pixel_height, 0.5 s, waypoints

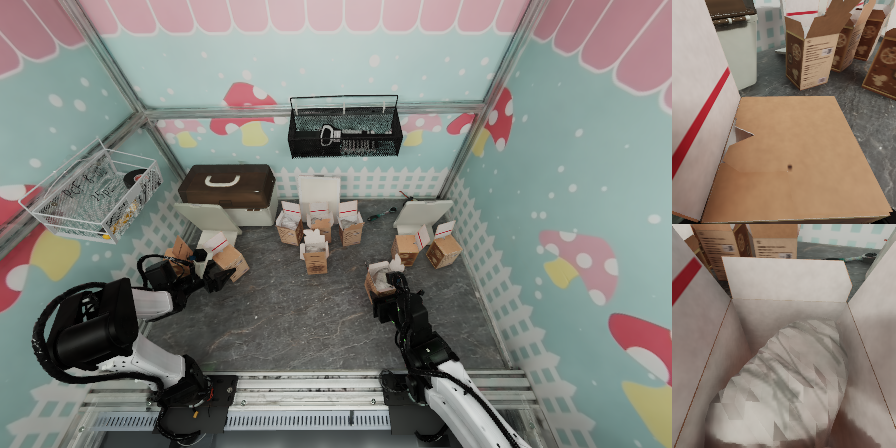R 147 705 302, -25 50 83, 96 2 27, 69. L -387 723 407, 61 30 73, 77 0 -64, 69. Camera 795, 0 77 63, 100 0 0

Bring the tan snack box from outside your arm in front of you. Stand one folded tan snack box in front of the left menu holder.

R358289116510442503490 L226269052494497499524
